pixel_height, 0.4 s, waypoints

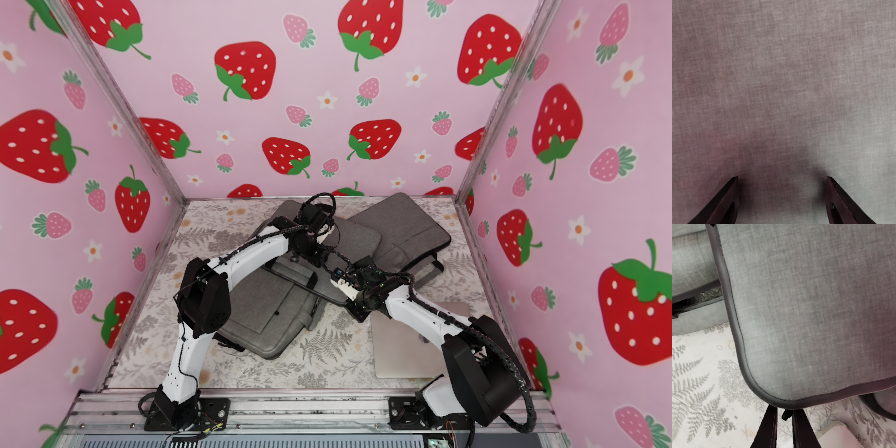R 33 820 357, -34 90 27, 64 1 77, 13. L -77 798 518, 22 93 31, 80 1 -59, 60. Camera 879, -2 78 63, 100 2 0

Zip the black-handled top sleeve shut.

R353307057500553498495 L316259069496500503501
